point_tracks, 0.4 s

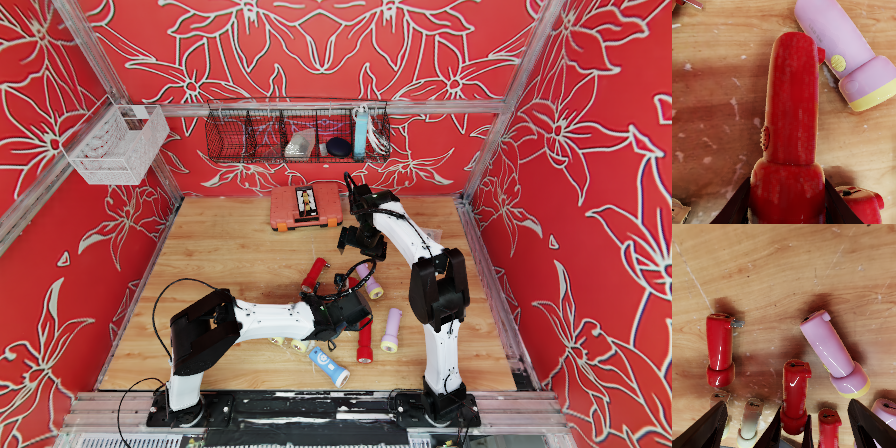R 64 92 899, -18 59 79, 96 29 1, 91. L 29 258 887, 23 10 97, 97 -2 -23, 46. Camera 882, -1 -64 -77
0: (368.4, 232.4, 0.804)
1: (339.6, 249.8, 0.899)
2: (375.4, 260.5, 0.900)
10: (336.4, 320.5, 0.770)
11: (357.0, 312.6, 0.879)
12: (334.9, 311.6, 0.894)

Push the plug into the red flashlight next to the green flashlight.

0: (358.9, 229.1, 0.821)
1: (331.9, 246.0, 0.917)
2: (366.6, 258.0, 0.915)
10: (336.9, 322.2, 0.777)
11: (360.2, 315.2, 0.882)
12: (334.5, 313.8, 0.902)
